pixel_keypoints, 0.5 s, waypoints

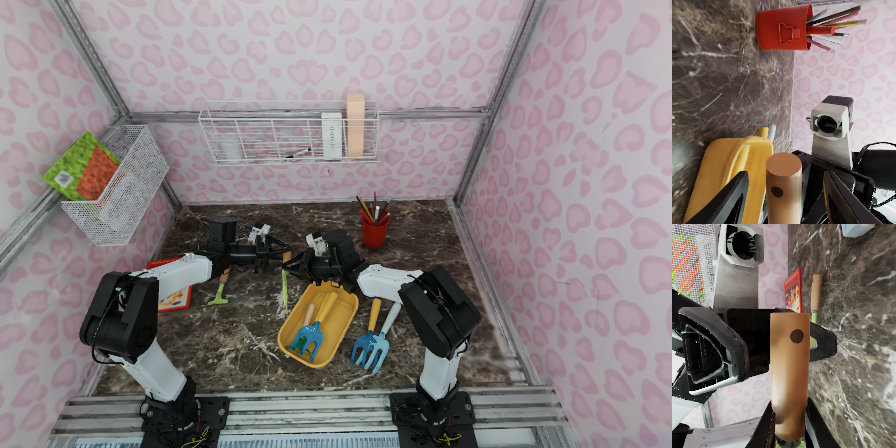R -132 123 842, -93 8 35, 32 63 70, 21. L -147 89 873, 93 3 36, 28 -68 -68, 54. Camera 873, -2 -66 -75

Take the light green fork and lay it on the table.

R492564501452563510455569493 L411546504455541519453550488
